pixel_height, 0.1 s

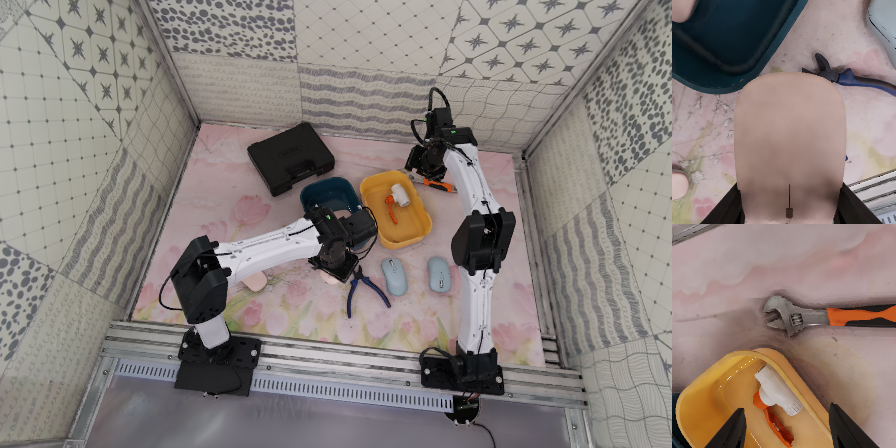R 261 854 626, -9 94 33, 93 20 -32, 57. L 15 850 322, 7 99 8, 85 -1 -53, 56. Camera 983, 2 88 47, 100 -2 0

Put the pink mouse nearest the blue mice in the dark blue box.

R423165142512468495496 L336260147498514499460
